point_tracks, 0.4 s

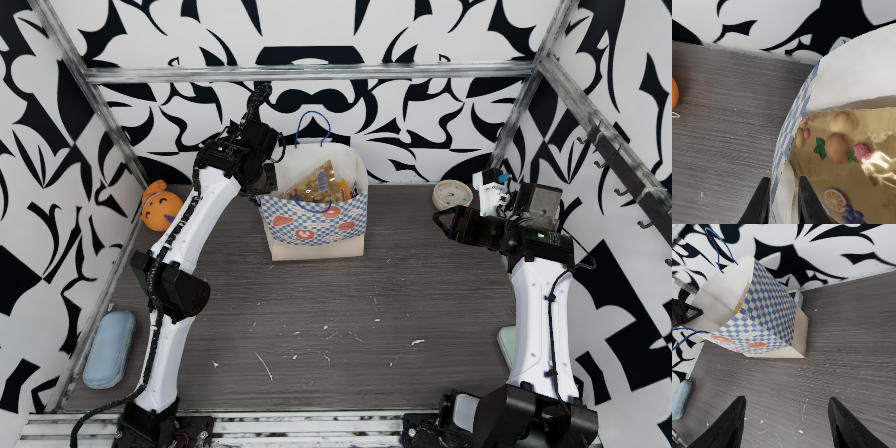R 232 -9 737, -50 -23 83, 83 13 54, 60. L -197 -98 893, -12 4 99, 98 -14 12, 18. Camera 889, 0 -62 -78
0: (499.2, 234.4, 0.637)
1: (434.8, 216.8, 0.715)
2: (460.5, 222.0, 0.758)
10: (251.8, 176.5, 0.774)
11: (265.0, 183.8, 0.895)
12: (249.5, 185.7, 0.891)

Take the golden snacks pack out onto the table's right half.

0: (499.1, 234.4, 0.637)
1: (434.7, 216.8, 0.715)
2: (460.4, 221.9, 0.758)
10: (251.9, 177.7, 0.777)
11: (262.3, 186.5, 0.898)
12: (254.2, 187.3, 0.896)
